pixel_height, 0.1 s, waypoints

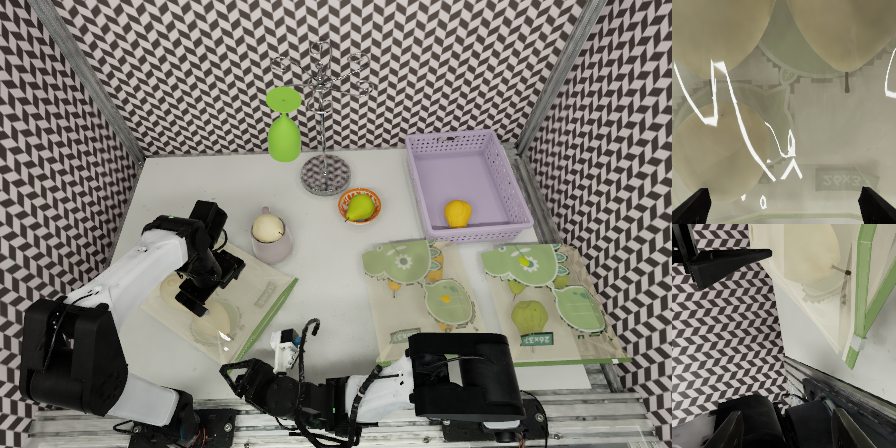R -209 759 160, -88 31 36, 27 95 -15, 52. L -272 778 337, 0 100 0, 54 0 84, 92. Camera 861, -2 83 55, 100 2 0

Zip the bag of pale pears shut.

R238374089499504498499 L220304058490500503499
